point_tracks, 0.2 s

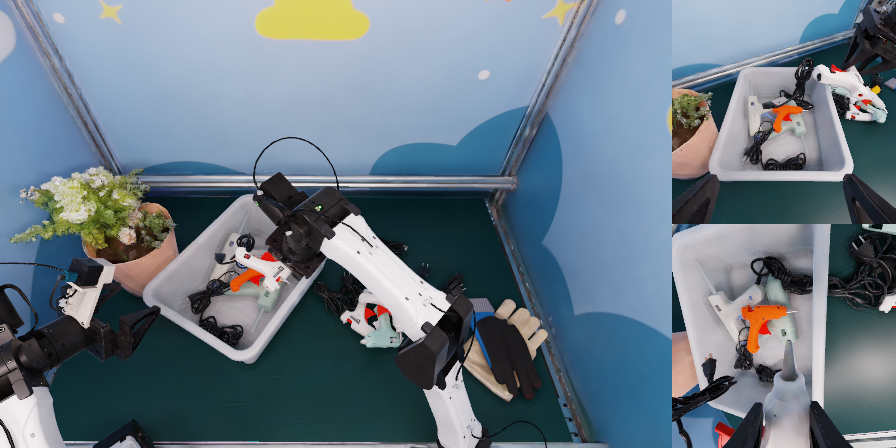R -90 72 779, -25 34 91, 77 64 -3, 34. L -334 127 641, 44 -31 84, 87 38 -32, 90. Camera 895, 1 -65 -76
0: (301.2, 242.3, 0.670)
1: (280.9, 251.2, 0.780)
2: (301.3, 268.5, 0.779)
10: (56.2, 342.5, 0.540)
11: (156.9, 316.1, 0.623)
12: (109.6, 286.6, 0.658)

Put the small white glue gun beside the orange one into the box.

0: (292.6, 237.3, 0.696)
1: (278.6, 248.7, 0.805)
2: (285.4, 255.6, 0.805)
10: (56.2, 342.5, 0.540)
11: (157.1, 316.2, 0.623)
12: (109.3, 286.3, 0.658)
